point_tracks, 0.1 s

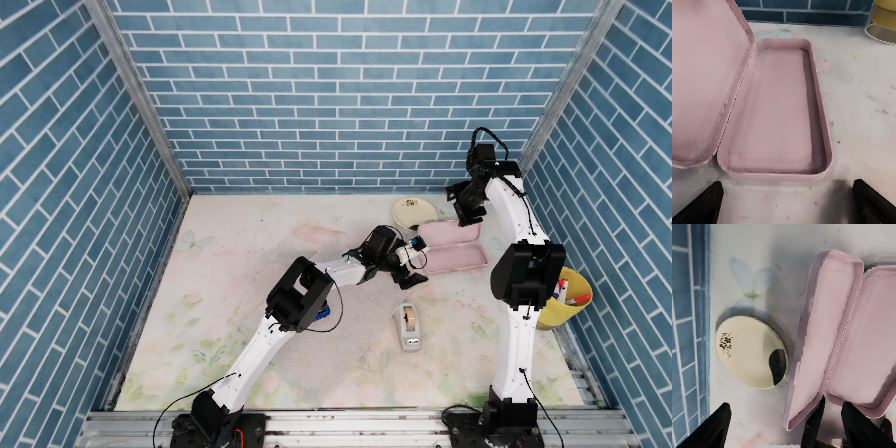R 349 -37 995, -6 32 95, 27 92 -29, 77. L 249 127 1033, 88 15 46, 20 75 -63, 93. Camera 887, 0 -64 -77
0: (474.4, 195.0, 0.881)
1: (449.9, 196.6, 1.009)
2: (462.5, 226.7, 0.981)
10: (386.3, 262.0, 0.978)
11: (425.2, 282.0, 0.998)
12: (412.0, 251.0, 1.069)

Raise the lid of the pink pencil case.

0: (493.7, 192.1, 0.840)
1: (465.8, 196.3, 0.966)
2: (485.2, 222.4, 0.942)
10: (381.6, 254.3, 0.946)
11: (422.1, 274.7, 0.966)
12: (408.1, 243.5, 1.038)
